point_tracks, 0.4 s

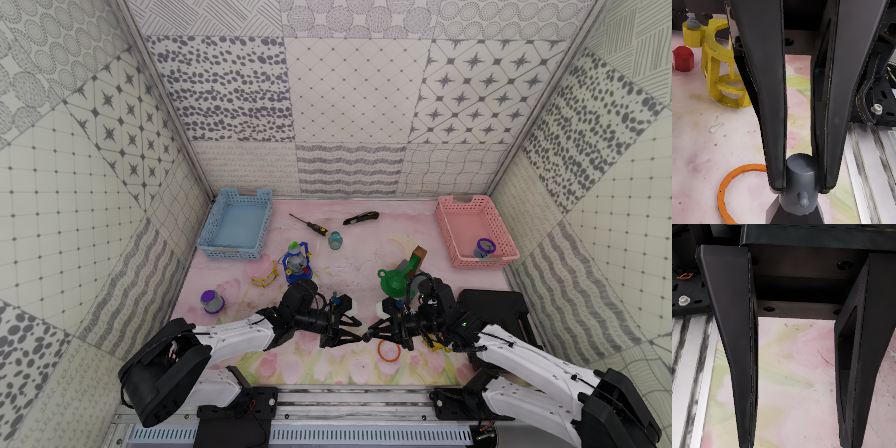R 98 275 730, -91 29 29, 3 -67 74, 13. L 54 280 746, 94 30 18, -5 63 -77, 39. Camera 886, 1 -63 -77
0: (421.1, 322.7, 0.695)
1: (374.6, 337.7, 0.718)
2: (373.7, 325.3, 0.742)
10: (312.8, 320.3, 0.724)
11: (356.6, 341.9, 0.723)
12: (356.5, 321.0, 0.768)

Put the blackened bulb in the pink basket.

0: (441.9, 321.6, 0.682)
1: (393.8, 335.5, 0.709)
2: (392.8, 325.5, 0.730)
10: (294.0, 317.6, 0.718)
11: (336.2, 342.3, 0.722)
12: (337.1, 321.7, 0.771)
